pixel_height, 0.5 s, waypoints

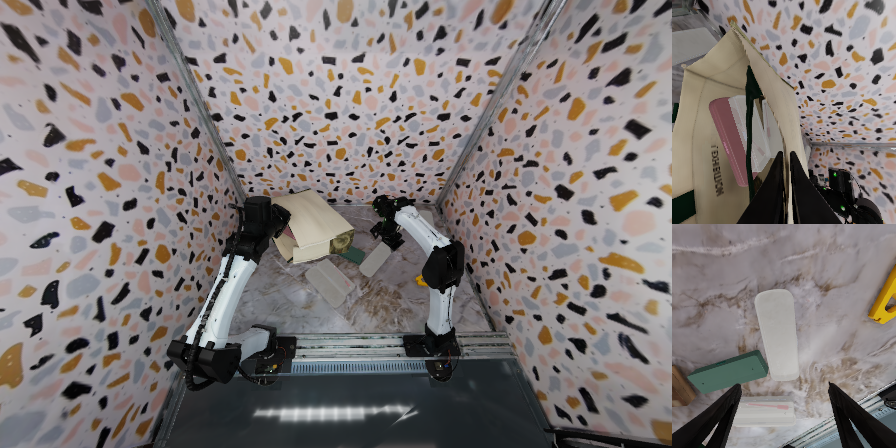R 223 738 504, 5 100 4, 66 0 -75, 91. L -172 530 489, 17 46 87, 52 -79 31, 5. Camera 885, 1 77 64, 100 -1 0

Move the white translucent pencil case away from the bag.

R386243148502505496501 L286213356500500501495
